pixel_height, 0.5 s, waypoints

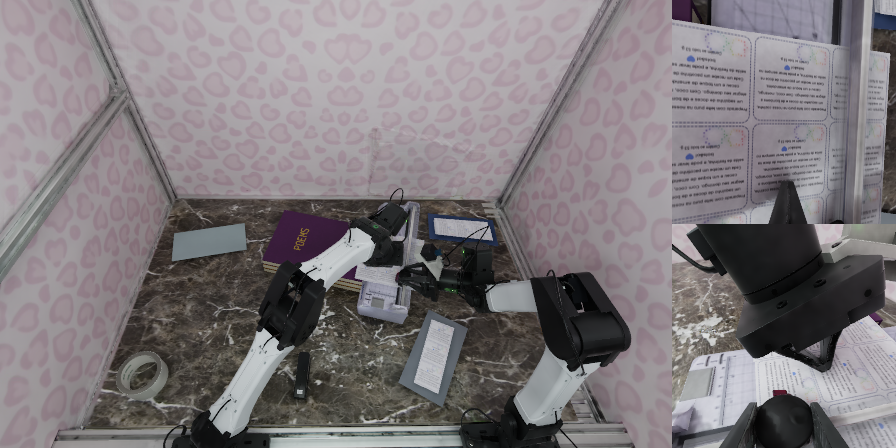R 212 789 500, -86 35 36, 39 2 92, 38. L 175 812 558, 34 88 32, 94 -28 -21, 0. Camera 889, 2 76 65, 100 -3 0

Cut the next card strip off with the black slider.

R411232094493499500494 L384270053496500503500
